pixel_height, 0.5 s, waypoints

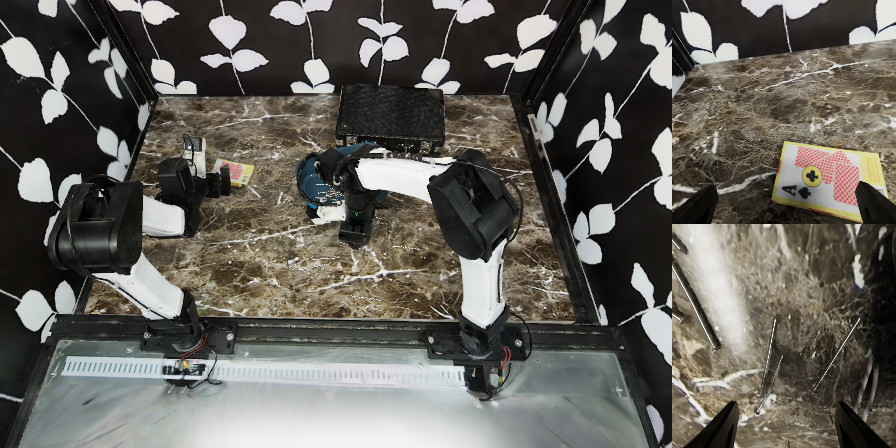R 34 803 434, 1 100 -4, 19 3 98, 63. L -342 761 606, -1 40 92, 99 12 -4, 95. Camera 842, -2 87 50, 100 2 0

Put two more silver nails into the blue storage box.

R357237013502501500501 L207167081
